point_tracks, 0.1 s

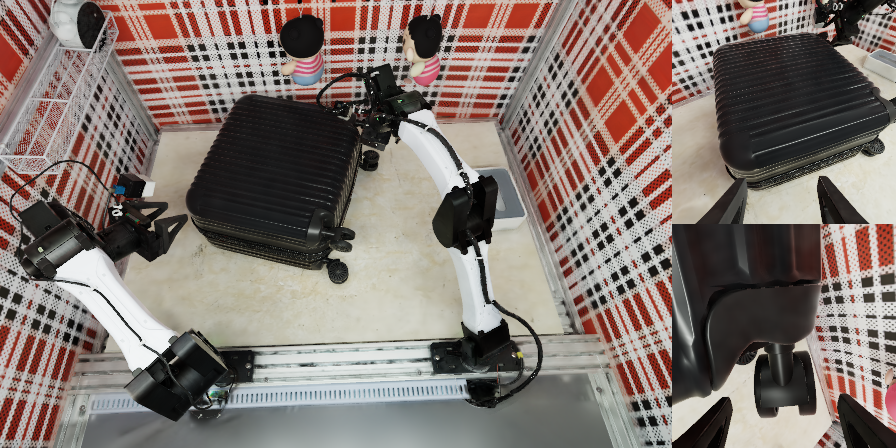R 100 -256 990, -9 -14 99, 28 -95 -11, 77. L -312 -19 723, 50 -44 75, 84 47 -28, 47. Camera 930, -1 -50 -86
0: (384.1, 118.9, 0.871)
1: (369.0, 143.6, 0.995)
2: (379.8, 106.7, 0.985)
10: (112.2, 244.3, 0.633)
11: (184.4, 222.3, 0.713)
12: (159.0, 205.9, 0.732)

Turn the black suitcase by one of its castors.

0: (383.4, 122.0, 0.899)
1: (369.2, 146.5, 1.022)
2: (379.5, 110.4, 1.013)
10: (112.2, 244.4, 0.633)
11: (184.6, 222.5, 0.713)
12: (158.8, 205.8, 0.732)
